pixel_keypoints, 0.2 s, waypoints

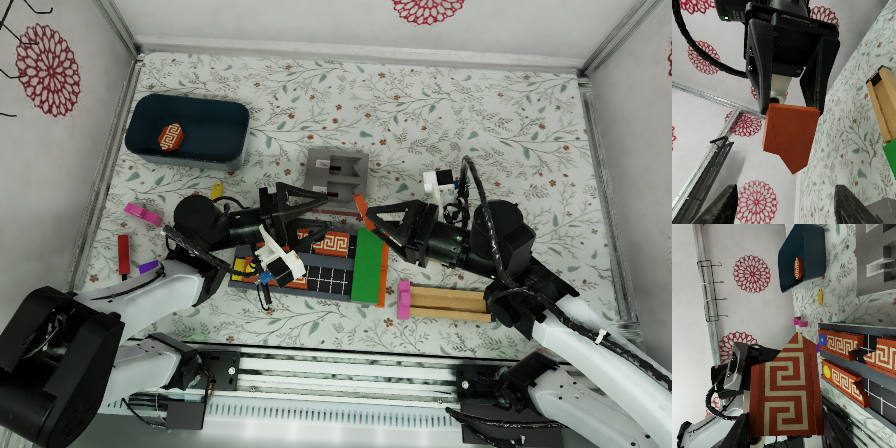R 66 -3 611, -88 -29 38, 24 43 87, 45. L -25 -17 625, 98 -19 4, 9 63 77, 61. Camera 800, 2 -33 -94

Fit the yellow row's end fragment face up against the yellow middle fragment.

R611539531533511544541521523 L387525499463530525459471537
